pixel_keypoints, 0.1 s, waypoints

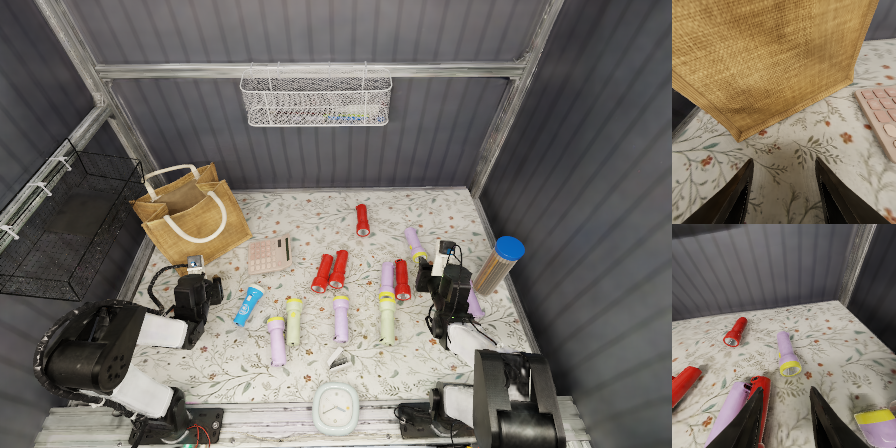R 257 103 888, 0 -50 86, 100 8 4, 42. L -385 163 948, -25 -35 91, 97 -9 23, 60. Camera 872, -1 -64 -77

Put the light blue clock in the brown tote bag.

R602628447578596467586596467 L372633429395594437369589440
